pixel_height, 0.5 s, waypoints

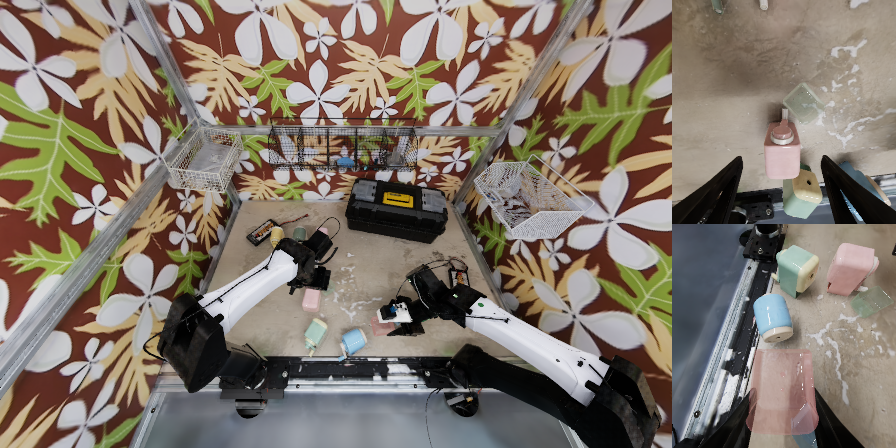R 160 689 161, -64 75 -14, -17 4 98, 53. L -81 677 286, 3 99 13, 99 -2 -13, 81. Camera 795, 0 78 63, 100 0 0

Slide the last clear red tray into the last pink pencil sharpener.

R391323118503526500459 L311289114484500505499
